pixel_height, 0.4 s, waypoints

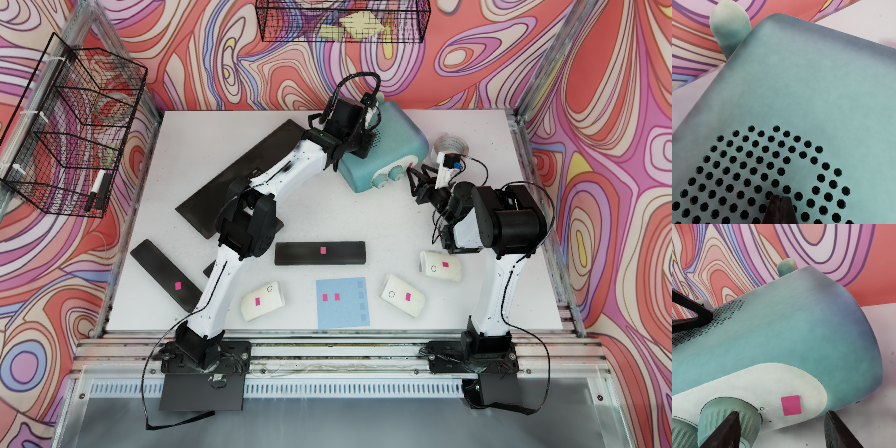R 210 858 608, -46 9 88, 84 35 41, 48. L 70 820 692, 43 64 64, 83 -1 -55, 0. Camera 945, -1 89 46, 100 1 0

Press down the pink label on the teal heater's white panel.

R423179076491500500522 L363129156505499497500
